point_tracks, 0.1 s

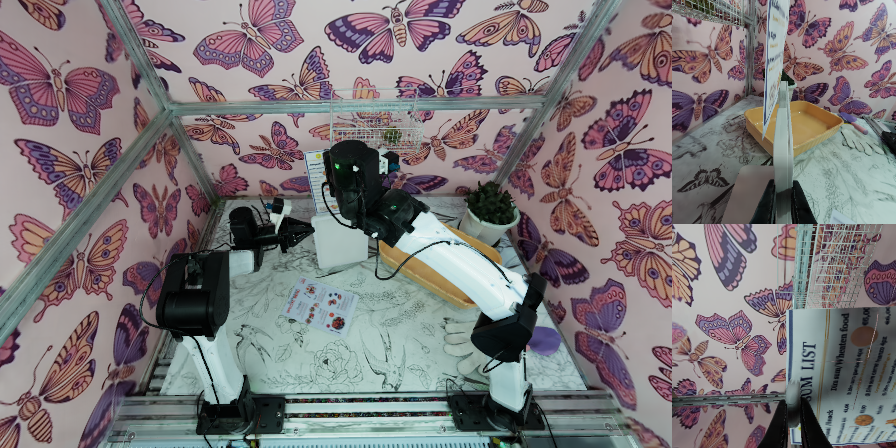R 0 -157 584, -18 -68 71, 11 70 70, 8. L -73 14 757, 98 -16 10, 19 64 -75, 13. Camera 799, -1 -63 -77
0: (347.3, 184.2, 0.499)
1: (335.4, 147.4, 0.574)
2: (336.8, 158.8, 0.594)
10: (268.8, 235.7, 0.744)
11: (311.5, 232.5, 0.744)
12: (310.2, 225.1, 0.769)

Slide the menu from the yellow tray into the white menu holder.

0: (347.0, 186.0, 0.497)
1: (335.3, 149.9, 0.574)
2: (336.1, 157.9, 0.588)
10: (269.5, 235.9, 0.769)
11: (310.7, 232.7, 0.774)
12: (310.1, 228.9, 0.791)
